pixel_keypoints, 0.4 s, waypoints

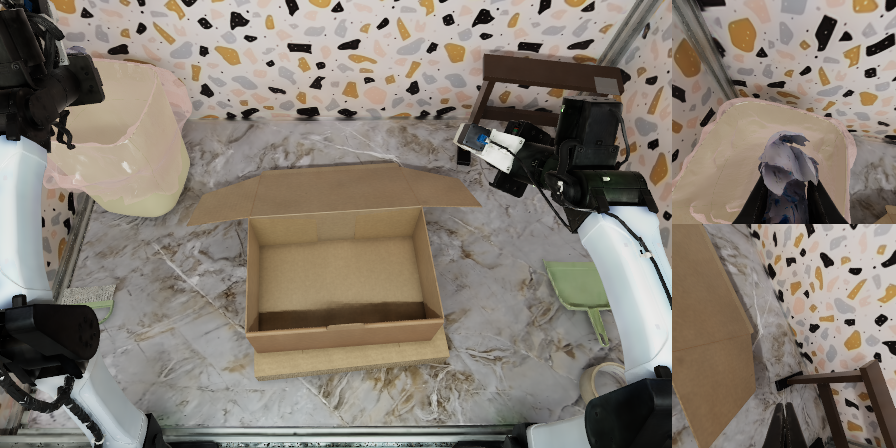R 238 -123 715, -43 -35 83, 38 -91 -19, 0. L -405 -241 688, -16 -50 85, 98 -15 10, 24. Camera 850, 0 -48 -87

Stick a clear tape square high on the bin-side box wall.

R663423506582431449585418460 L200285515237245502212251501
